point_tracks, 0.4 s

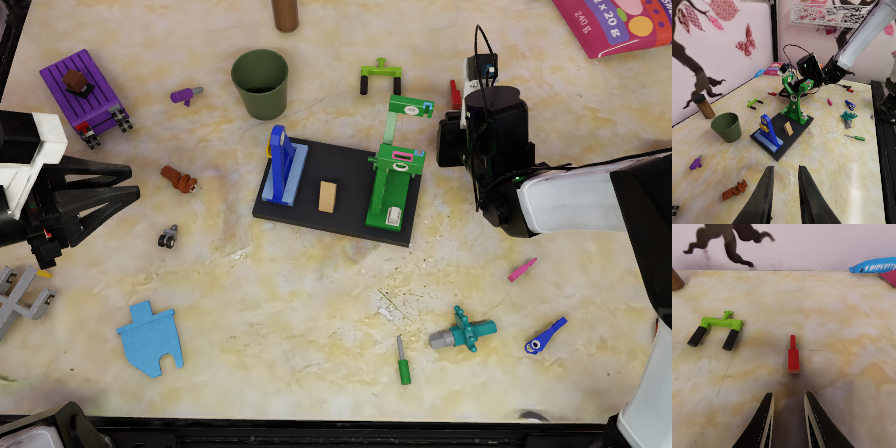R 182 -155 808, -7 -56 83, 100 -7 4, 30. L -212 -38 541, 85 -29 44, 46 81 -36, 22. Camera 712, -1 -41 -91
0: (484.7, 154.8, 0.709)
1: (443.5, 118.8, 0.807)
2: (477.2, 116.7, 0.809)
10: (-19.8, 219.8, 0.489)
11: (126.2, 202.3, 0.534)
12: (112.6, 168.3, 0.549)

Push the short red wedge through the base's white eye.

0: (486.1, 154.4, 0.710)
1: (446.5, 117.1, 0.807)
2: (480.2, 115.6, 0.809)
10: (-20.0, 219.7, 0.489)
11: (126.0, 202.2, 0.533)
12: (112.4, 168.2, 0.549)
